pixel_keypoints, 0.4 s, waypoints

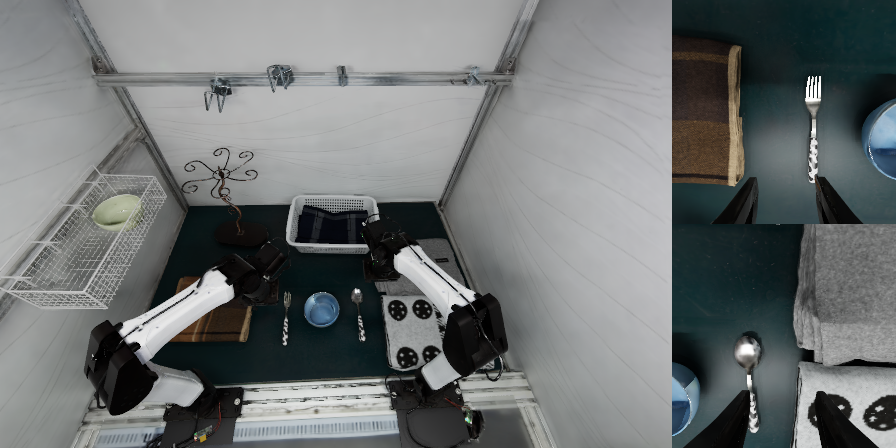R 130 165 868, -2 44 90, 100 -4 4, 50. L -207 215 803, -3 43 90, 100 -3 4, 39. Camera 899, 1 -65 -76

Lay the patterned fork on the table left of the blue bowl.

done
